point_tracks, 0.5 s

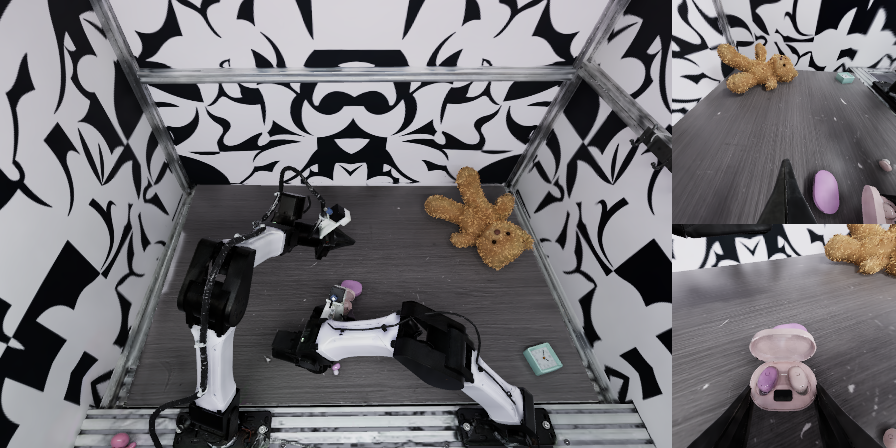R 8 223 889, 28 -34 90, 95 25 -20, 58. L 36 47 912, 93 16 33, 9 76 -64, 0. Camera 879, 1 -62 -78
0: (324.8, 340.3, 0.781)
1: (324.8, 305.9, 0.896)
2: (353.5, 314.9, 0.881)
10: (306.4, 234.9, 0.873)
11: (350.2, 244.8, 0.906)
12: (349.3, 238.8, 0.919)

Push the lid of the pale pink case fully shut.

0: (355.6, 317.6, 0.758)
1: (340.5, 291.7, 0.874)
2: (368.8, 292.2, 0.872)
